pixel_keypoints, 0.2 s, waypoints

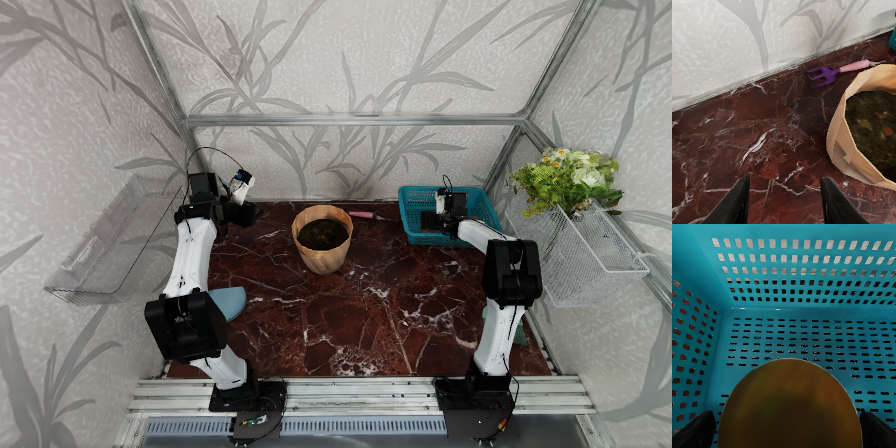R 376 -19 1049, 1 -10 100, 100 0 -1, 93. L -251 -46 835, 35 -13 93, 90 33 -29, 47. Camera 882, -1 -64 -76

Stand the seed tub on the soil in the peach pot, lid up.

R608497513581493512613493511 L390483501426481502410473499
